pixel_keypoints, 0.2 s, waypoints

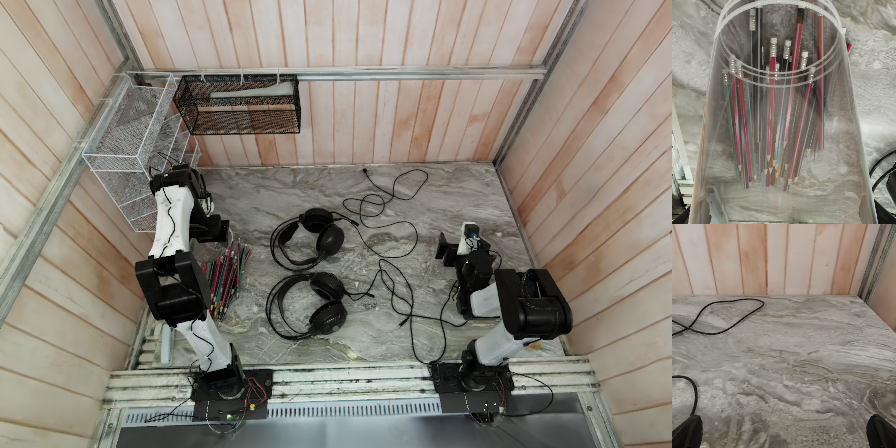R 359 38 1053, 7 -68 73, 100 3 -6, 94. L -342 56 964, 1 58 81, 100 -7 4, 87. Camera 986, 0 -57 -82

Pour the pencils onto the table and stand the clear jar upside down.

R630567500 L360486499393523501357526502
